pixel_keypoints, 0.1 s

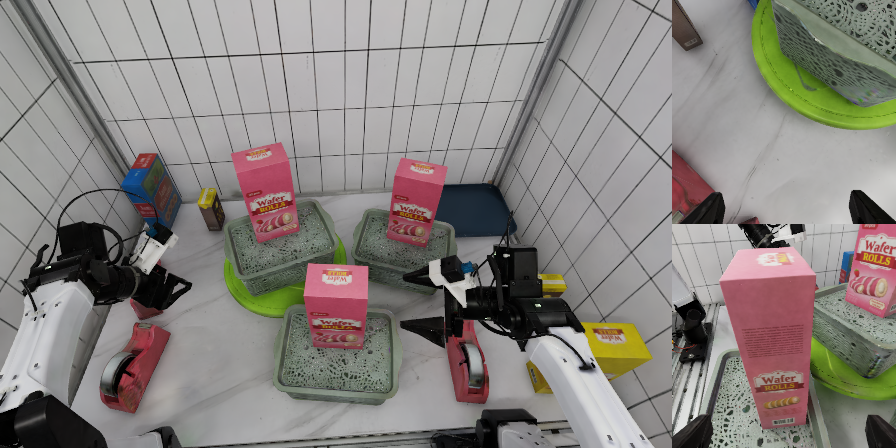R 131 137 626, -96 2 29, 18 -73 66, 92. L -344 116 737, 34 10 93, 87 35 -36, 75. Camera 818, -2 -66 -75

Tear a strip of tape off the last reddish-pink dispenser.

R644618500571655503574577497 L279579521340589535305577512
